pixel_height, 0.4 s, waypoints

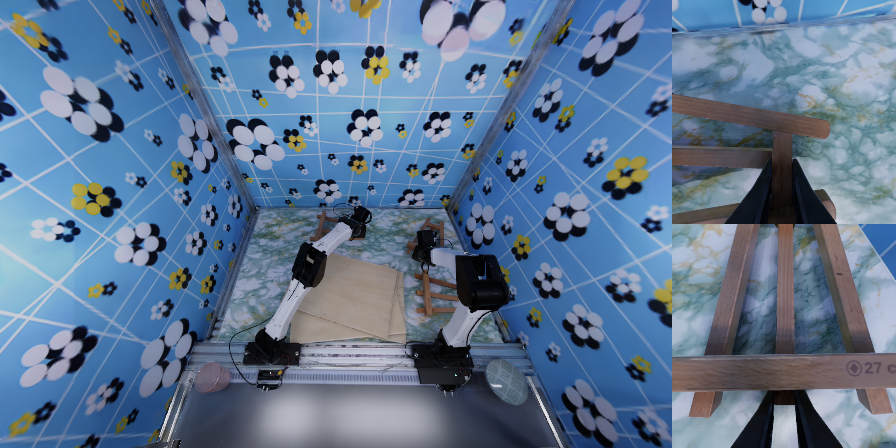R 398 877 512, 31 84 45, 87 -6 -48, 19. L 80 850 647, 13 83 54, 98 -4 -18, 19. Camera 905, -2 77 64, 100 3 0

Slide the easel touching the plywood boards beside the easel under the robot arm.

R440258049510494498481 L366232076507512497481
